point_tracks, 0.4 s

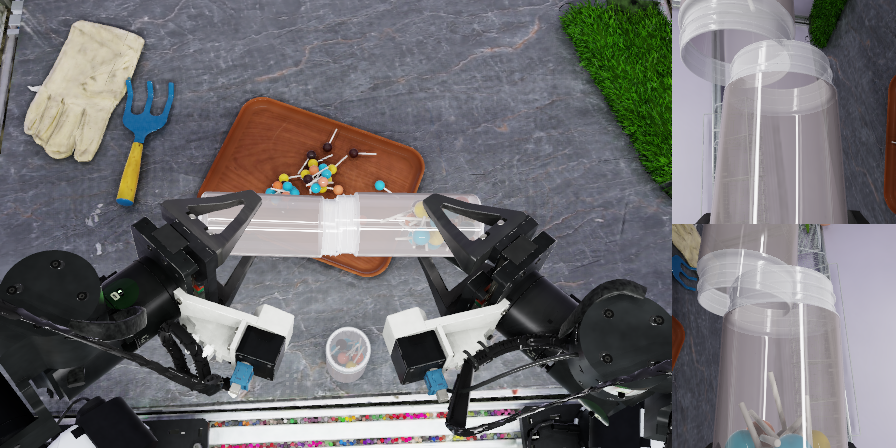R 81 3 528, -67 -62 41, 7 -60 -79, 54. L -77 1 537, 68 -54 50, -11 61 79, 55. Camera 864, 1 -35 -94
0: (544.9, 323.0, 0.479)
1: (423.3, 251.8, 0.558)
2: (439.7, 199.6, 0.499)
10: (130.9, 308.3, 0.477)
11: (247.8, 249.5, 0.567)
12: (247.4, 197.2, 0.508)

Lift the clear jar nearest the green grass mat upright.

0: (553.6, 317.9, 0.471)
1: (438.6, 232.0, 0.540)
2: (441.9, 210.2, 0.513)
10: (136.2, 307.6, 0.477)
11: (256.5, 228.3, 0.539)
12: (251.4, 205.3, 0.512)
